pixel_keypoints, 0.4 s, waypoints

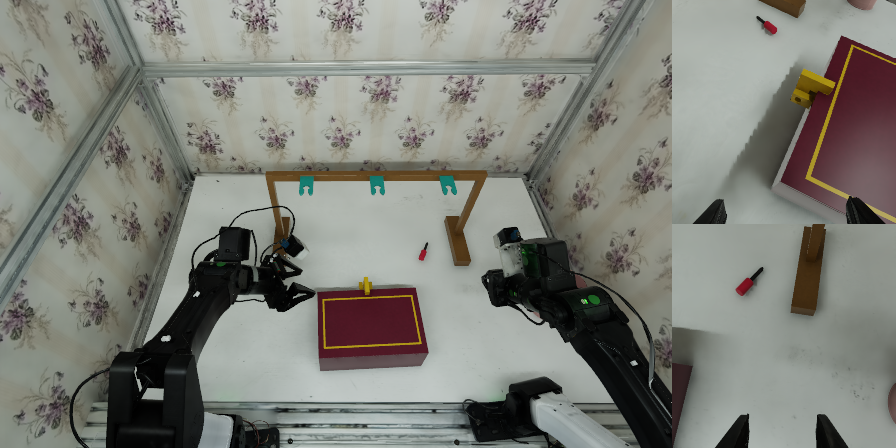R 344 119 793, -8 -4 100, 99 -12 8, 38. L -75 132 826, 77 14 62, 44 59 -68, 67. Camera 891, 0 -61 -79

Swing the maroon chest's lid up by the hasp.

R689604506641591503666584506 L442562556493601514491558510
